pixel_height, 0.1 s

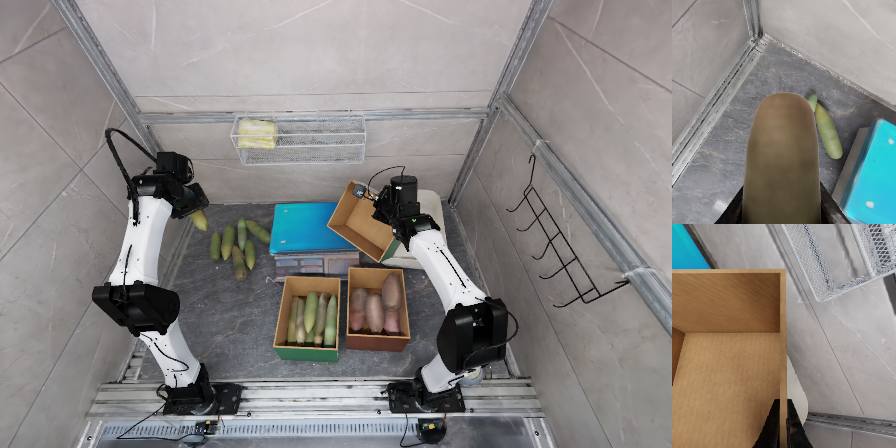R 125 605 596, -20 45 87, 46 -74 49, 4. L -436 607 570, -23 81 54, 86 -10 51, 40. Camera 913, -1 78 63, 100 2 0

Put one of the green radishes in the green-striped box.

R374189343503520527497 L194204312503500500493
